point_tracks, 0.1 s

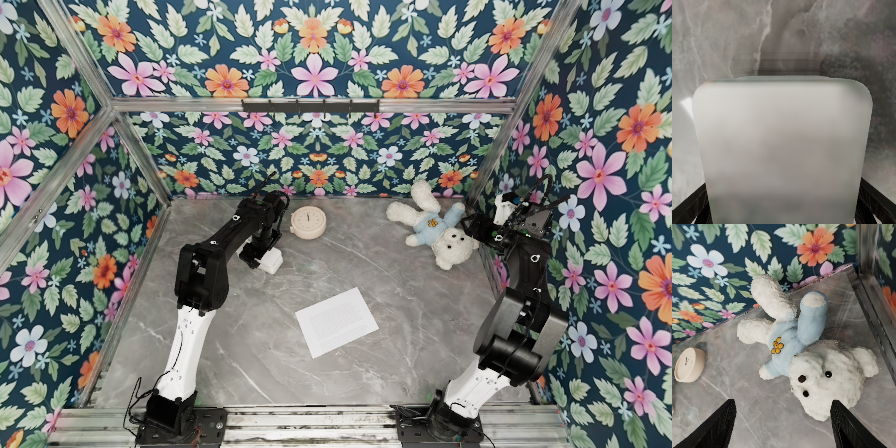R 387 7 917, -24 -25 94, 87 38 32, 71. L -246 100 1064, -21 54 82, 45 -69 57, 91. Camera 935, 1 -61 -79
0: (504.7, 238.8, 0.805)
1: (461.6, 220.2, 0.903)
2: (485.5, 232.4, 0.932)
10: (261.6, 236.0, 0.966)
11: (270.1, 242.4, 1.096)
12: (250.3, 267.8, 1.032)

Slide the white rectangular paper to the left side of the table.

0: (504.7, 238.9, 0.805)
1: (461.5, 220.2, 0.902)
2: (485.6, 232.4, 0.932)
10: (261.5, 235.4, 0.963)
11: (270.3, 241.5, 1.093)
12: (250.3, 267.3, 1.029)
